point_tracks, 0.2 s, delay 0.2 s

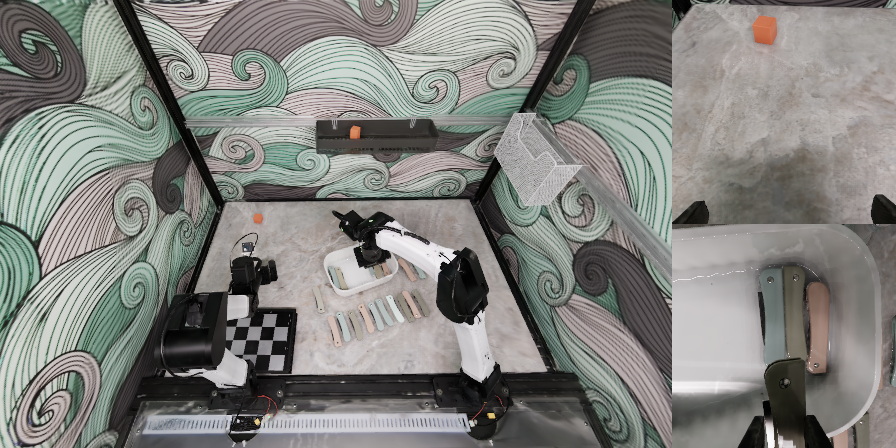R 124 124 901, 18 42 89, 95 -31 -5, 23. L -271 141 948, -9 -32 94, 99 -11 6, 93. Camera 876, -1 -64 -76
0: (371.1, 249.2, 0.795)
1: (367.4, 263.5, 0.902)
2: (379.9, 259.5, 0.900)
10: (251.1, 282.5, 0.834)
11: (274.4, 262.7, 0.951)
12: (241.7, 266.5, 0.944)

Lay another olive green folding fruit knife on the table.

0: (371.8, 248.3, 0.775)
1: (369.6, 261.7, 0.883)
2: (378.9, 258.8, 0.882)
10: (251.1, 282.5, 0.834)
11: (274.4, 262.7, 0.951)
12: (241.6, 266.5, 0.944)
